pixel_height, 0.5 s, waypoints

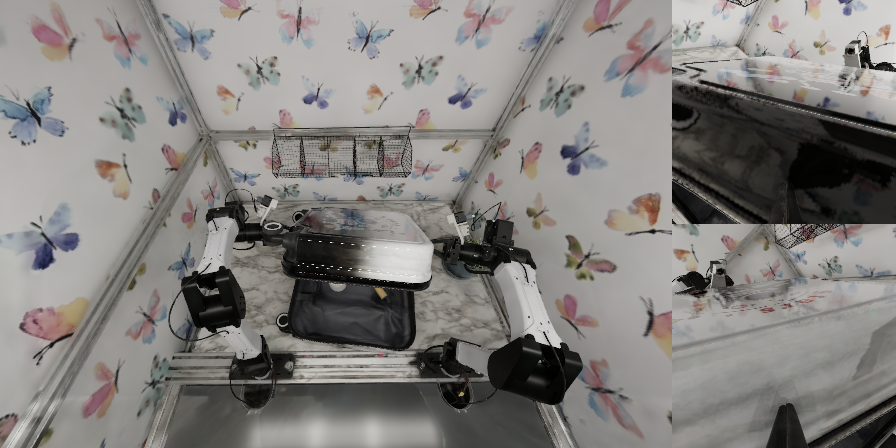R 279 591 394, -88 25 41, 47 61 64, 0. L -147 594 448, 96 22 20, 29 -62 -73, 0. Camera 897, 0 78 63, 100 0 0

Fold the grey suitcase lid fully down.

R426250297500499500500 L291235296501501501500
